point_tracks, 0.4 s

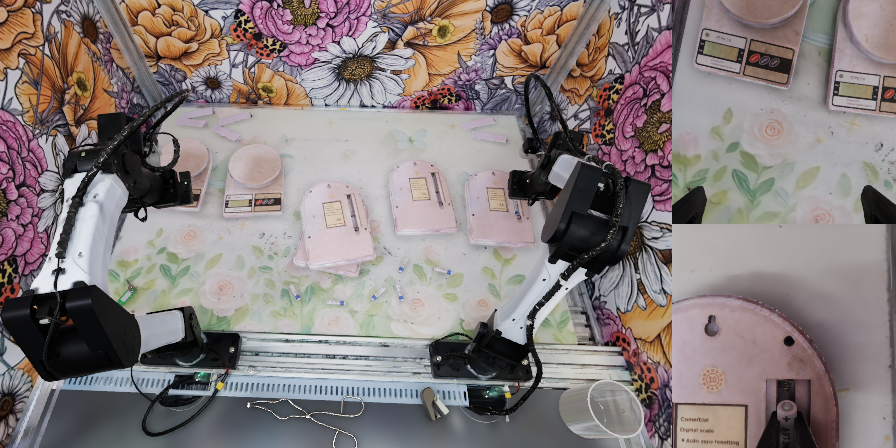R 465 -86 972, 2 7 100, 100 8 -3, 9. L -354 -54 787, -6 12 99, 99 -14 8, 93. Camera 842, 0 -51 -86
0: (540.2, 182.4, 0.853)
1: (510.4, 190.2, 0.973)
2: (522.0, 191.1, 0.972)
10: (140.5, 185.2, 0.668)
11: (193.9, 194.2, 0.791)
12: (138.7, 201.7, 0.782)

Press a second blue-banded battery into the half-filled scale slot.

0: (540.2, 182.7, 0.852)
1: (507.9, 190.3, 0.972)
2: (524.5, 191.5, 0.971)
10: (140.6, 185.2, 0.668)
11: (194.0, 194.2, 0.791)
12: (138.7, 201.6, 0.782)
